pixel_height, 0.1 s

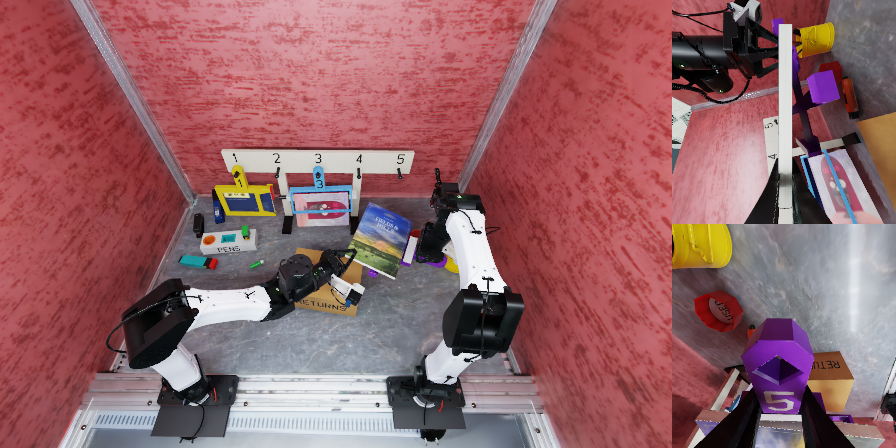R 250 675 439, -12 98 13, -38 8 -92, 34. L 46 644 419, 78 8 62, -19 98 11, 11. Camera 881, 0 77 63, 100 0 0

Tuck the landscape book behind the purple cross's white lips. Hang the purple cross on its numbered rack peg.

R422254206500500500466 L353253231499498500489
